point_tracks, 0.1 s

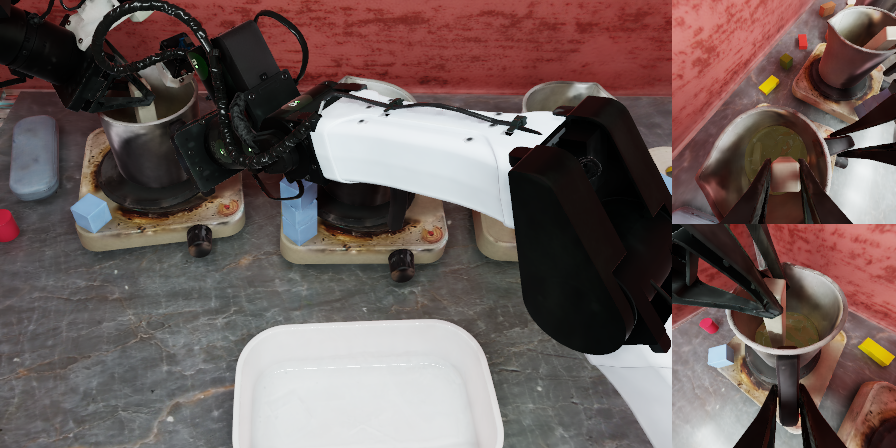R -161 -88 704, -58 -5 82, 72 -50 48, 18. L -227 -155 704, 59 18 78, 54 64 -55, 23. Camera 599, 2 -67 -74
0: (242.6, 140.5, 0.606)
1: (181.9, 154.5, 0.695)
2: (209.0, 140.0, 0.713)
10: (36.3, 47.0, 0.610)
11: (145.2, 99.0, 0.693)
12: (131.7, 79.8, 0.716)

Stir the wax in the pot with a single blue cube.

0: (242.6, 140.5, 0.606)
1: (188.3, 151.1, 0.699)
2: (202.7, 143.4, 0.709)
10: (60.6, 38.9, 0.617)
11: (160.0, 87.6, 0.707)
12: (153.2, 78.9, 0.718)
